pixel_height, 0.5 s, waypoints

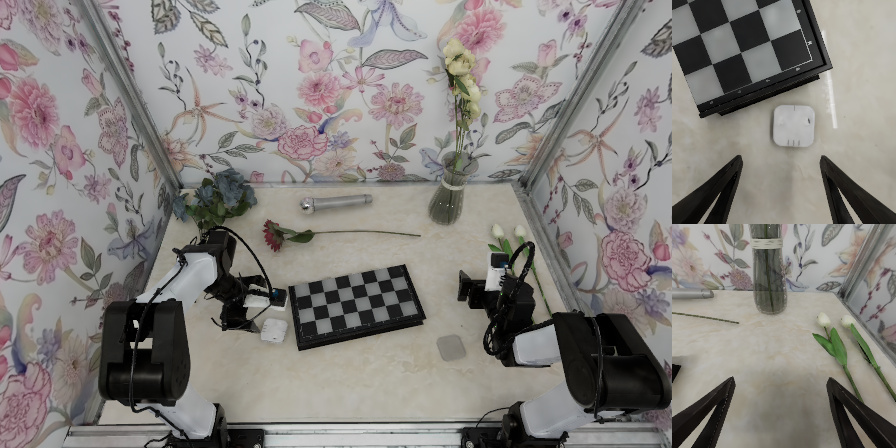R 357 809 489, 2 35 94, 100 -1 -1, 95. L -190 815 390, 39 92 -1, -14 5 -99, 79. Camera 880, -1 78 63, 100 1 0

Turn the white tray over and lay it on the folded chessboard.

R482275071 L261320063494504497499
